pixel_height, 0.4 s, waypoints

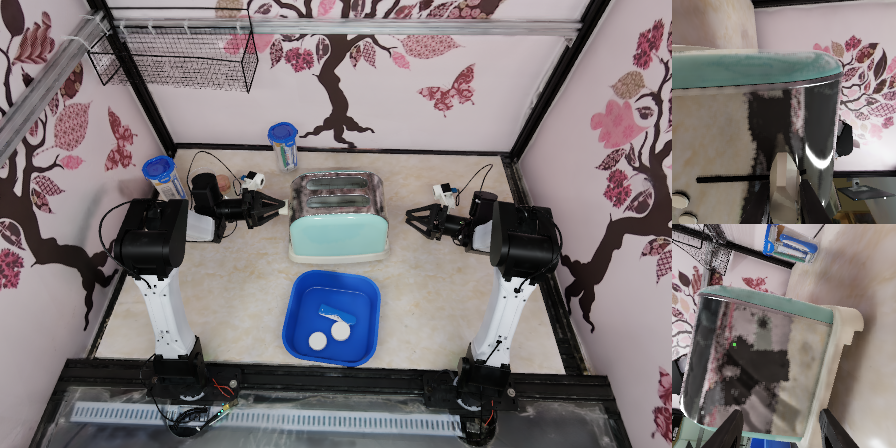R 194 800 579, -95 8 31, 16 96 22, 52. L -147 748 576, 99 3 10, 4 -100 -6, 20. Camera 890, -1 82 57, 100 1 0

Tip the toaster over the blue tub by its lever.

R413218079494509497501 L280208139492501499480
